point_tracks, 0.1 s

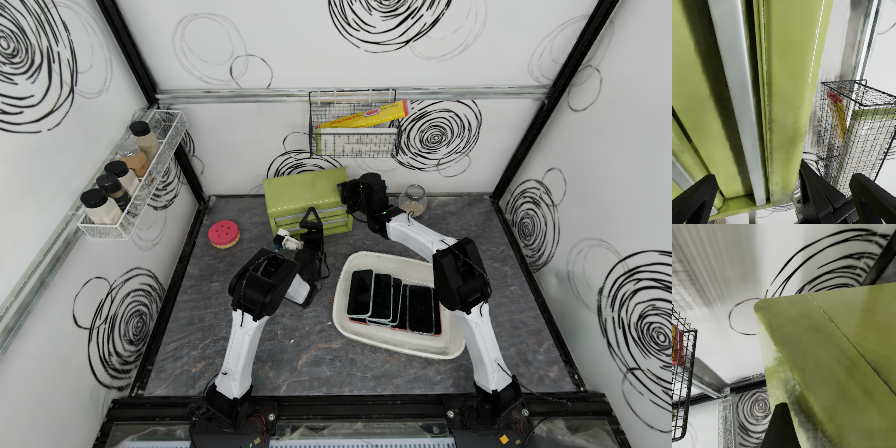R 14 -120 995, -52 -46 72, 7 82 57, 0. L -70 -16 971, -1 -88 48, 0 -48 -88, 94. Camera 887, 0 -64 -77
0: (362.6, 201.7, 0.909)
1: (340.3, 183.5, 0.989)
2: (340.7, 189.1, 1.001)
10: (312.2, 254.8, 0.914)
11: (312.2, 209.5, 0.922)
12: (314.4, 227.5, 1.021)

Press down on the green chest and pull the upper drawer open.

0: (362.1, 207.2, 0.924)
1: (340.2, 189.1, 1.005)
2: (340.7, 194.6, 1.017)
10: (311.3, 252.9, 0.930)
11: (311.9, 208.3, 0.936)
12: (314.0, 225.9, 1.036)
